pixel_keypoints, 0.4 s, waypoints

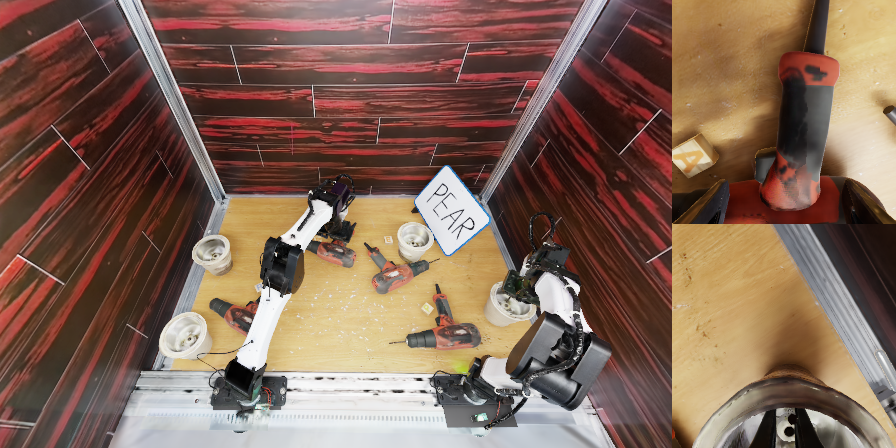R 535 204 851, 19 34 92, 85 41 -33, 13. L 4 52 1033, 13 49 86, 94 22 -27, 75. Camera 897, -1 -63 -78

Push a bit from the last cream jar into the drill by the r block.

R692595509671602505679608508 L495486461516514466488505471
